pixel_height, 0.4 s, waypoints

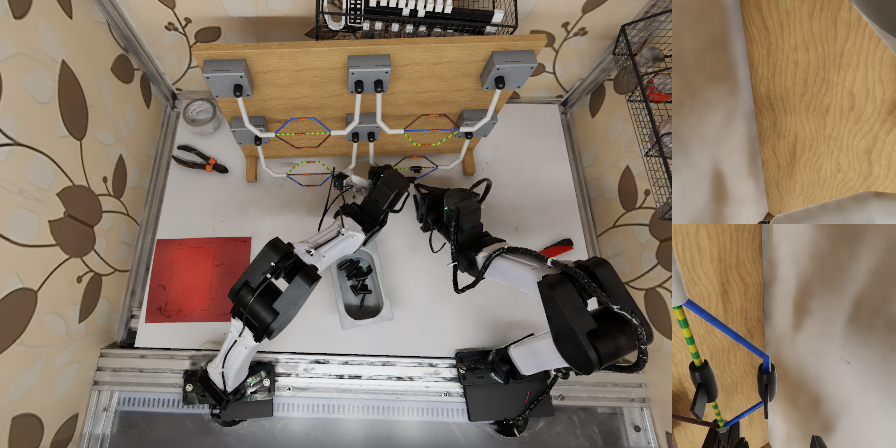R 193 814 352, -33 53 78, 3 84 -55, 27. L 118 802 407, 25 50 83, -1 -86 52, 10. Camera 886, -1 95 32, 100 1 0

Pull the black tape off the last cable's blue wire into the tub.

R417190079503498503501 L387170085500500500490
